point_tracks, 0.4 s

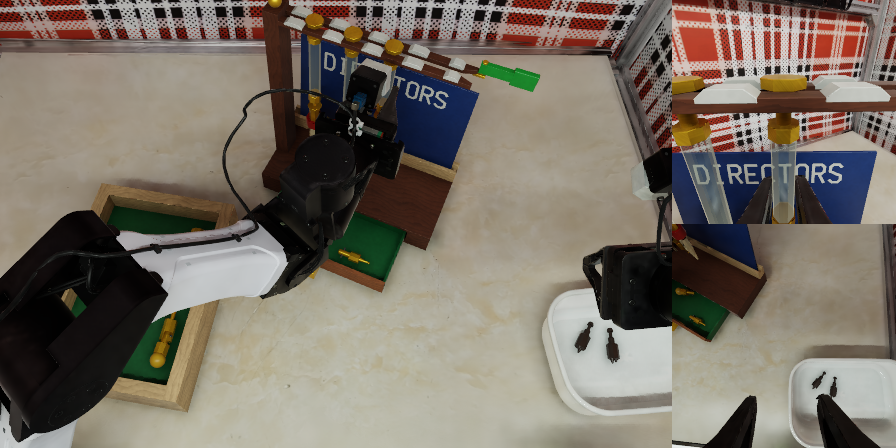R 277 41 557, -11 -15 98, 99 -6 10, 42. L 58 -157 683, 40 -82 41, 92 37 -15, 14. Camera 755, 3 -47 -88
0: (706.8, 298.8, 0.439)
1: (585.7, 267.4, 0.554)
2: (644.7, 262.9, 0.560)
10: (345.5, 172.5, 0.634)
11: (396.8, 99.6, 0.680)
12: (371.0, 90.4, 0.685)

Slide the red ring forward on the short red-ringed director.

0: (706.6, 298.6, 0.439)
1: (585.8, 267.1, 0.554)
2: (644.5, 262.7, 0.560)
10: (345.3, 169.4, 0.629)
11: (391.9, 92.3, 0.673)
12: (376.4, 87.0, 0.676)
